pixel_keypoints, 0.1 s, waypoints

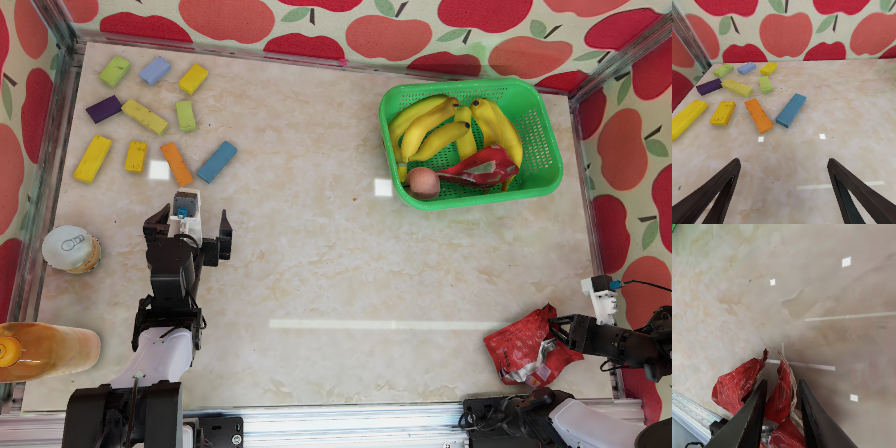R 435 201 884, -53 -8 85, 82 22 53, 31. L -247 -19 781, -4 -73 68, 98 10 17, 89. Camera 849, 19 -26 -95

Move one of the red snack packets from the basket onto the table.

R780677501710648499725652502 L348566500
